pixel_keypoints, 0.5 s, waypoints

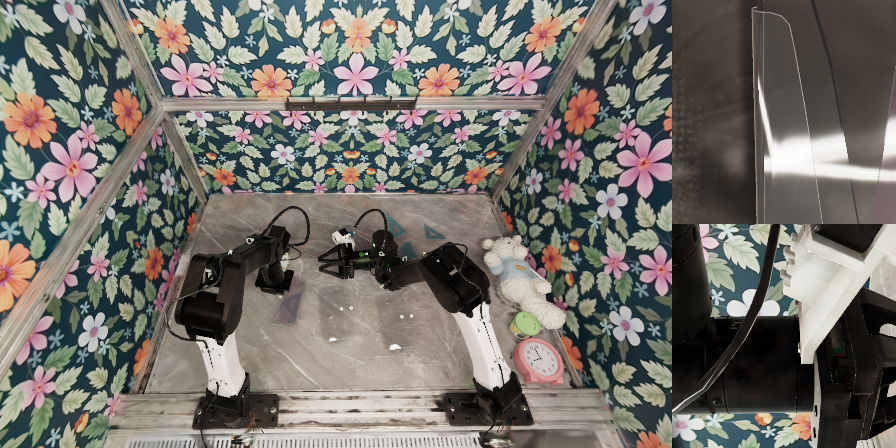R -39 116 900, -99 10 -6, 2 64 77, 50. L -176 211 956, 1 63 77, 99 11 -10, 20. Camera 902, -1 -62 -78

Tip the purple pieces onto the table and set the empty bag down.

R527554502486550503487570503 L436542438448577445437577441
